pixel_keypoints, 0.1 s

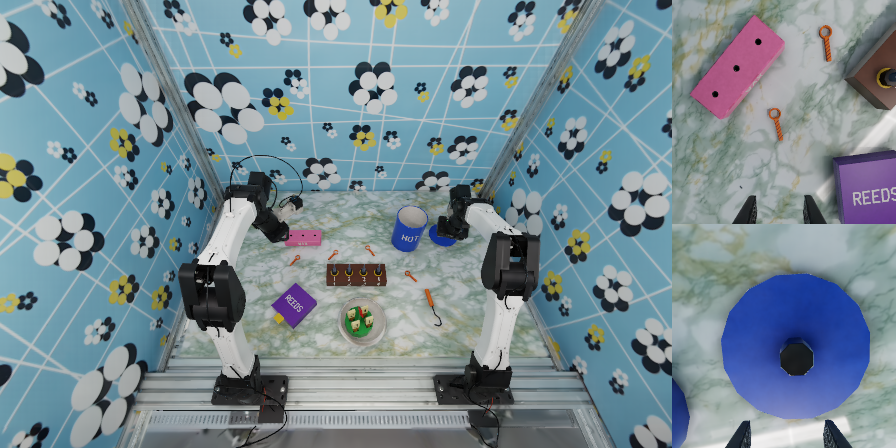R 407 41 1022, 6 37 93, 97 20 -14, 41. L -166 36 865, 28 41 87, 65 59 -49, 27. Camera 884, -1 -62 -78

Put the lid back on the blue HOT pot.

R622493495601505500621511497 L429493500453525497443509503
